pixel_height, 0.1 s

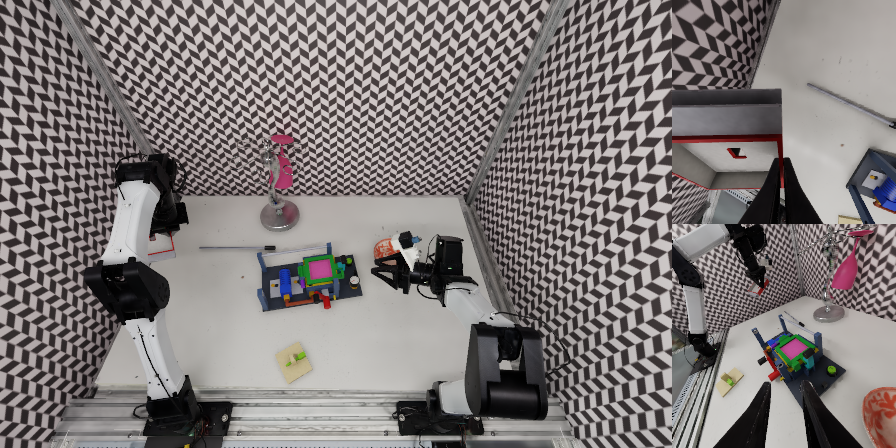R 105 700 424, -93 21 30, 36 28 89, 33. L -466 672 523, -28 95 10, 88 22 41, 3. Camera 880, -1 77 63, 100 1 0

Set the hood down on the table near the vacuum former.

R378267180500500500499 L184232203500518490497
